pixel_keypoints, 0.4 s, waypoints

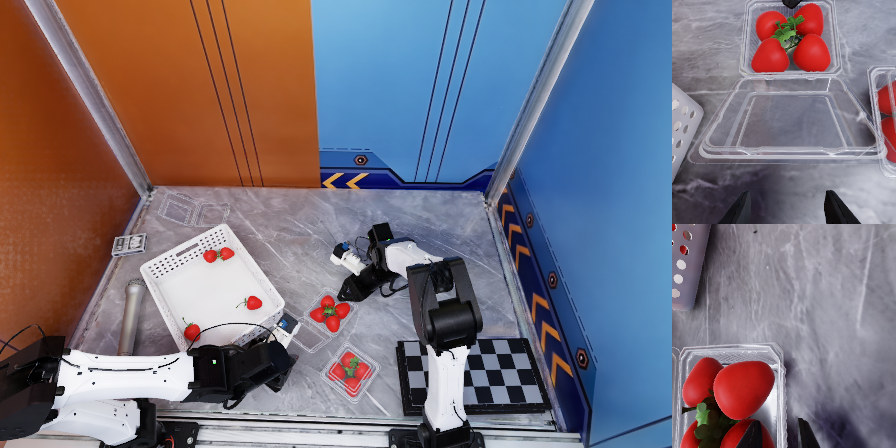R 22 188 989, -63 52 57, 53 -24 81, 22. L -113 293 846, 38 5 92, 82 45 -36, 44. Camera 920, -1 -64 -77

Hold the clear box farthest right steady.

R539576502505610505512602499 L421718507461705507443684504
